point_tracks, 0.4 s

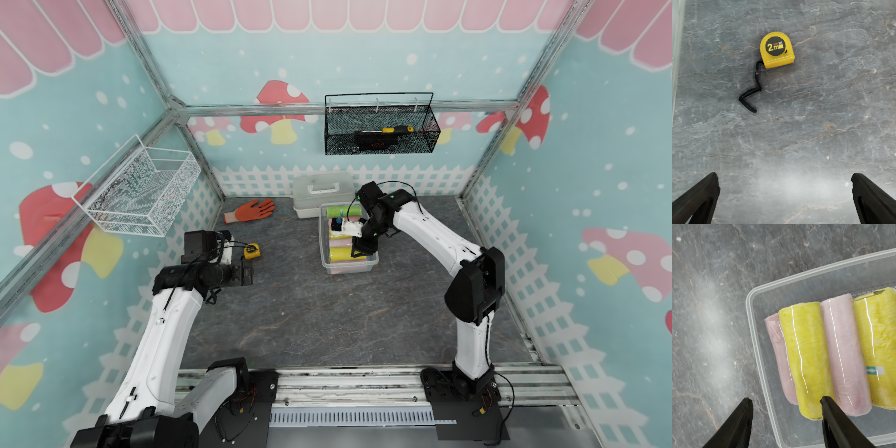R 61 77 755, -40 55 73, 14 -76 64, 50. L -297 144 685, -4 17 99, 100 -6 5, 93. Camera 797, 0 -62 -78
0: (374.4, 227.9, 0.667)
1: (354.0, 256.9, 0.733)
2: (355.8, 239.1, 0.778)
10: (215.0, 275.3, 0.566)
11: (254.0, 271.9, 0.687)
12: (214.6, 274.8, 0.682)

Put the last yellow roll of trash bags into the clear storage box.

0: (391.9, 234.1, 0.599)
1: (357.5, 254.3, 0.684)
2: (381.5, 231.9, 0.731)
10: (214.9, 275.2, 0.566)
11: (254.1, 271.9, 0.687)
12: (214.5, 274.7, 0.682)
